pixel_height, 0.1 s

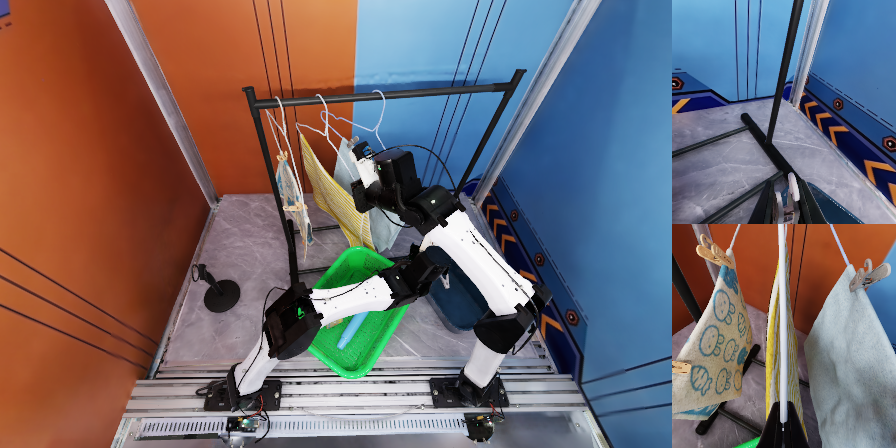R 49 478 528, -47 45 76, 83 -6 55, 3. L 281 621 460, 51 19 84, 86 -17 -48, 16. Camera 877, 0 77 64, 100 0 0

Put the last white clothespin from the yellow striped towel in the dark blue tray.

R353188397499514504497 L448247233495516511484
